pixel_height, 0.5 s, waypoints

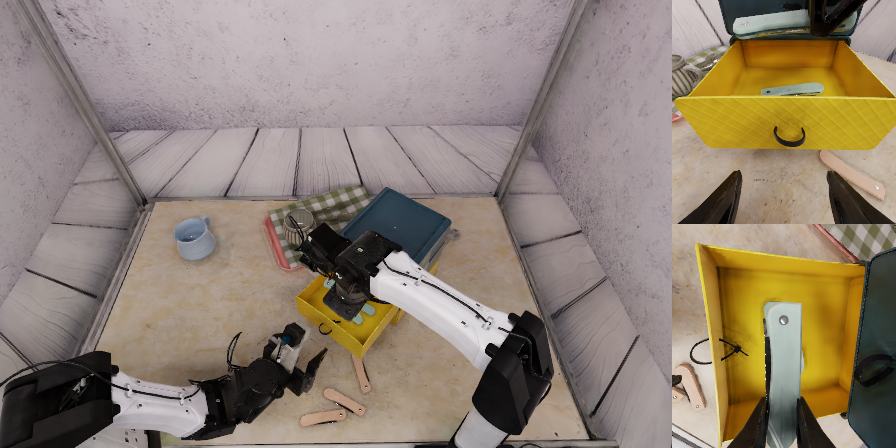R 24 691 404, 0 94 34, 61 -27 75, 22. L -62 776 341, 57 32 75, 79 1 -61, 61. Camera 890, -1 75 66, 100 1 0

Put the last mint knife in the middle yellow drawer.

R350297200500500500495 L313342122502500497501
